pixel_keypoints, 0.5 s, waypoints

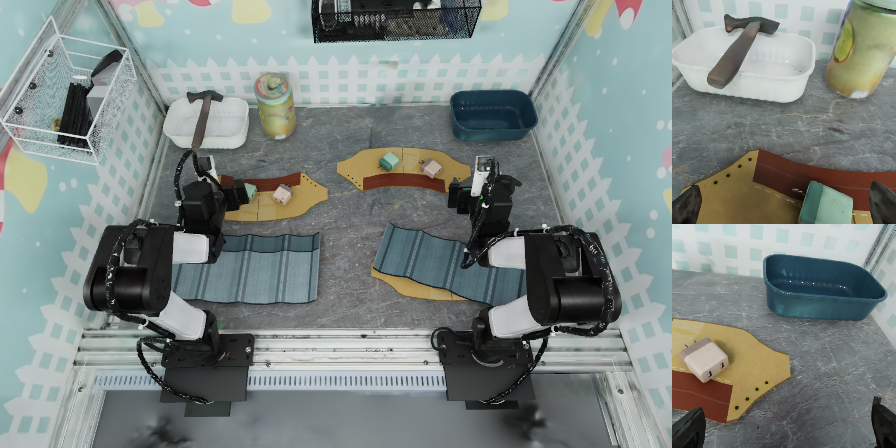R 345 -105 951, 15 -66 74, 98 0 -20, 96. L -291 -109 974, -8 -66 75, 99 -12 0, 96. Camera 902, -2 -48 -88

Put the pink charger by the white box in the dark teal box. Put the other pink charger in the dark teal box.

R646463503612433509649422521 L383473491414436502377436503
